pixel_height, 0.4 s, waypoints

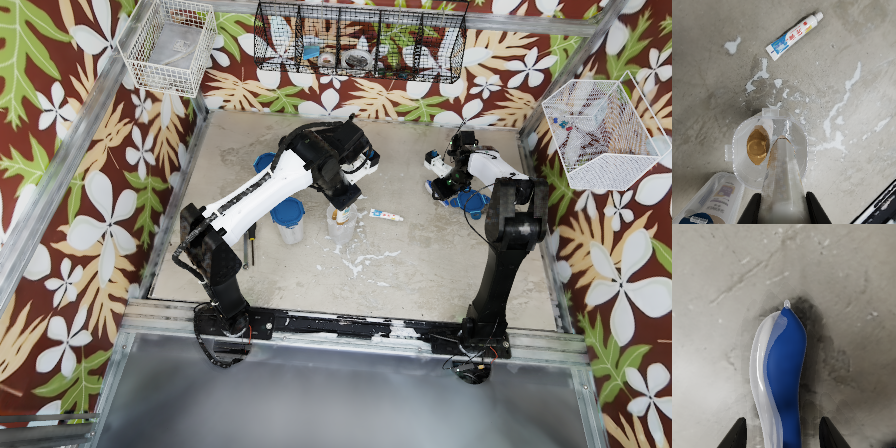R 342 922 597, -10 98 19, 86 -1 52, 42. L 35 719 449, 28 94 19, 60 -2 -80, 24. Camera 944, 1 88 47, 100 -2 0

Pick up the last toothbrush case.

R439195017499500500485 L347199222503500494496
